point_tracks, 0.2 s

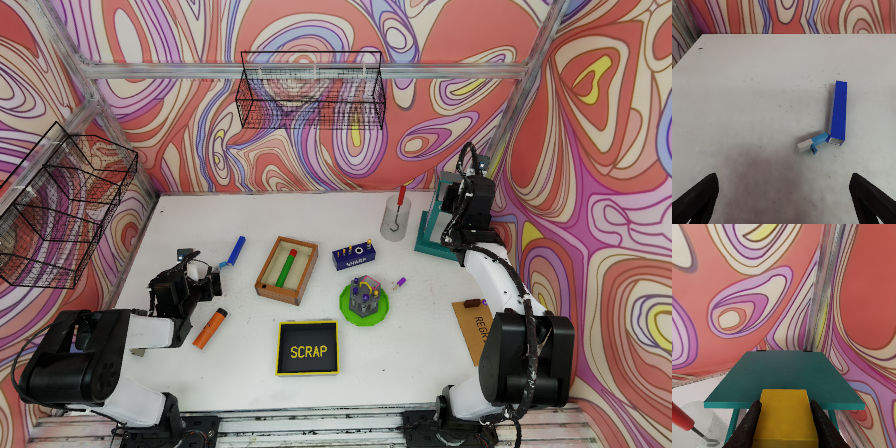R 322 -92 837, 29 -54 79, 95 23 -19, 36. L -377 137 932, -9 -39 92, 100 -3 9, 90. Camera 874, 0 -64 -77
0: (466.4, 211.6, 0.742)
1: (454.3, 184.4, 0.842)
2: (477.4, 189.2, 0.831)
10: (186.2, 299.2, 0.821)
11: (220.3, 272.7, 0.936)
12: (179.3, 274.5, 0.927)

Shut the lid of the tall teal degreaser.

0: (460.5, 228.6, 0.762)
1: (449.8, 202.3, 0.865)
2: (470.8, 207.0, 0.855)
